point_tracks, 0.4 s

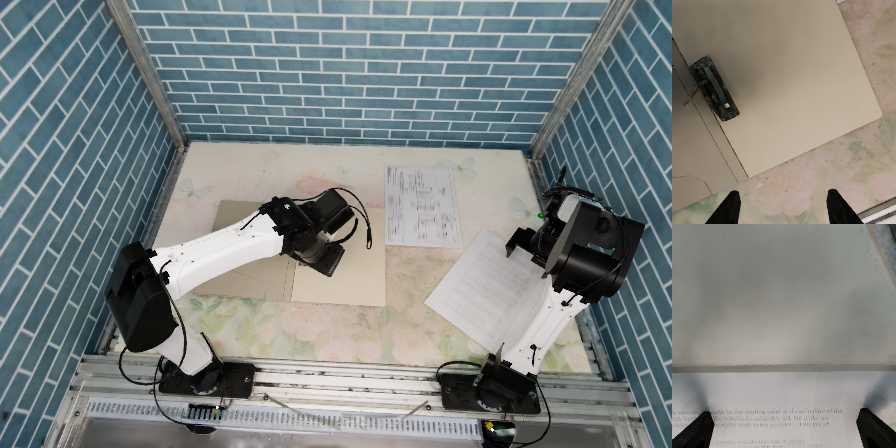R 499 104 1003, 1 56 83, 76 54 -37, 91. L -29 77 853, 17 29 94, 87 40 -28, 55. Camera 906, -1 -57 -82
0: (547.8, 239.2, 0.904)
1: (507.5, 251.7, 1.024)
2: (547.6, 276.1, 0.983)
10: (310.3, 245.7, 0.740)
11: (337.8, 266.0, 0.842)
12: (308.4, 251.5, 0.863)

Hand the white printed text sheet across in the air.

0: (542.4, 248.2, 0.928)
1: (510.2, 264.9, 1.039)
2: (534.7, 280.2, 1.012)
10: (310.3, 245.8, 0.740)
11: (337.8, 266.0, 0.842)
12: (308.4, 251.5, 0.863)
